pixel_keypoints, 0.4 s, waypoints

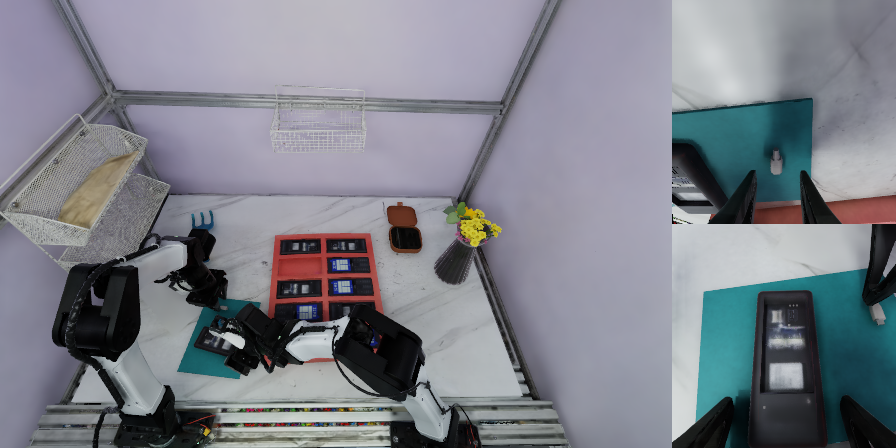R -260 318 822, -70 32 64, 26 -72 64, 80. L -330 221 889, 15 69 71, 22 -72 65, 33. Camera 862, 3 -65 -76

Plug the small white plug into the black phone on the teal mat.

R426676499393707504410656497 L366586513389610507382631514
